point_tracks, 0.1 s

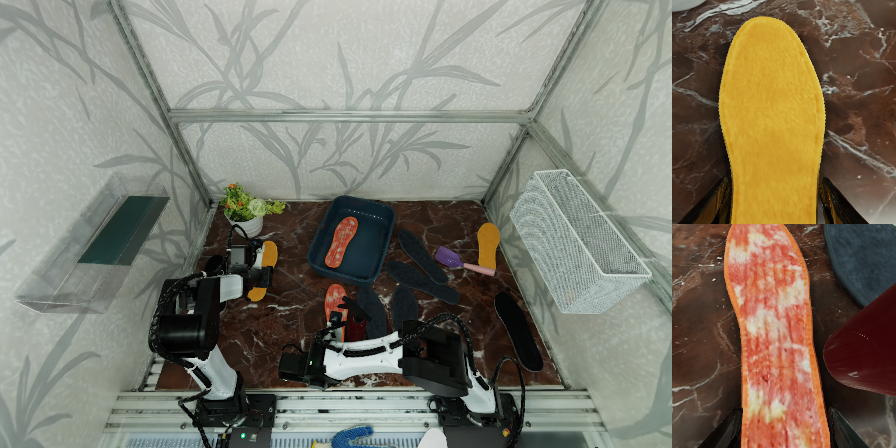R -6 346 840, 13 5 99, 98 16 -14, 57. L -252 167 990, 6 6 100, 100 7 -6, 60. Camera 889, 0 -64 -77
0: (327.1, 362.5, 0.721)
1: (320.7, 342.1, 0.845)
2: (347.0, 347.8, 0.835)
10: (248.8, 277.9, 0.871)
11: (273.0, 274.3, 0.988)
12: (249.7, 272.5, 0.993)

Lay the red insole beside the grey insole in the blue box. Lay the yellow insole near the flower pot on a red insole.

0: (327.3, 362.5, 0.721)
1: (321.8, 342.1, 0.844)
2: (346.6, 347.5, 0.834)
10: (248.8, 278.1, 0.871)
11: (272.1, 274.2, 0.988)
12: (250.6, 272.4, 0.993)
